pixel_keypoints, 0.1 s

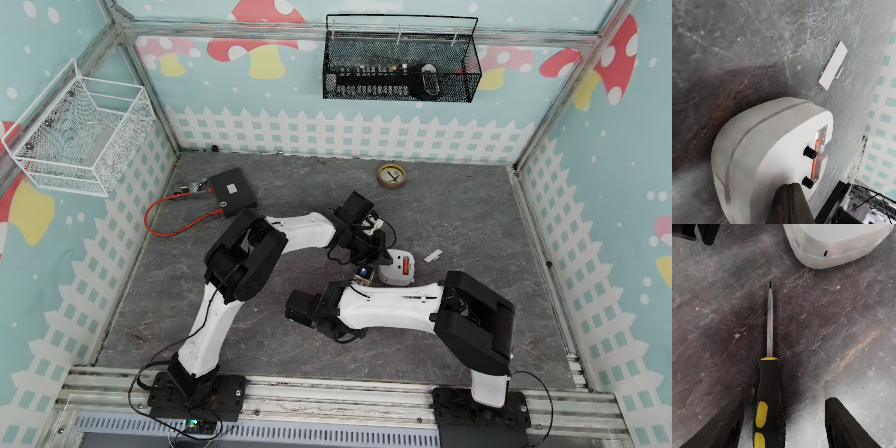R 45 204 856, 25 9 96, 89 36 -26, 50. L 136 95 940, 73 46 50, 67 -36 -65, 2. Camera 875, 2 -57 -82

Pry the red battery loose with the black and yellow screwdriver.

R505642503504618501529635505 L517533514551563515541568518
